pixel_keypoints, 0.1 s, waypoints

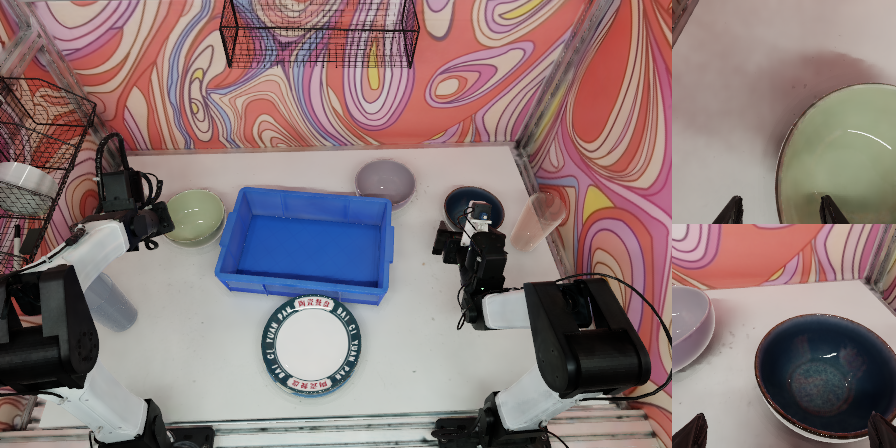R 283 8 898, 10 -59 80, 99 8 -6, 90. L -406 -7 910, -19 -6 98, 93 -33 16, 45. Camera 848, 0 -56 -83

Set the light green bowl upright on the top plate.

R636560500 L310507527337493522311505525
